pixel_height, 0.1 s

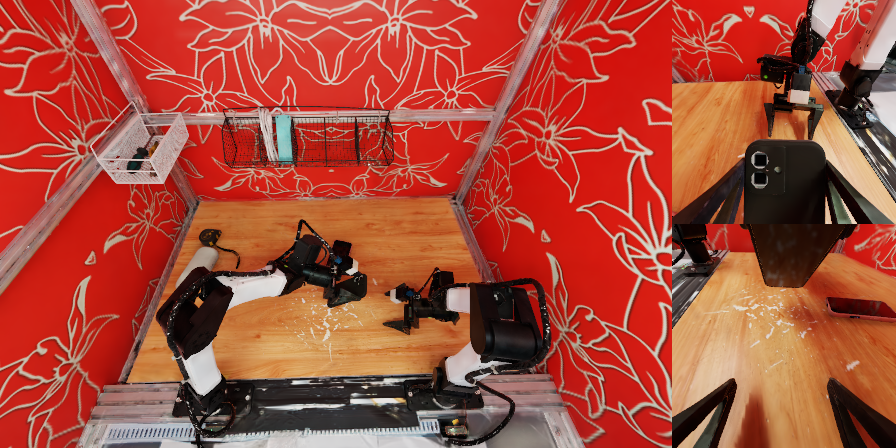R 163 827 360, -88 44 17, 16 -6 98, 93. L 60 726 385, 93 35 -10, -11 0 -99, 74. Camera 866, 0 76 65, 100 0 0

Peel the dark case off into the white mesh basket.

R386312026493502502501 L356296092501505509459
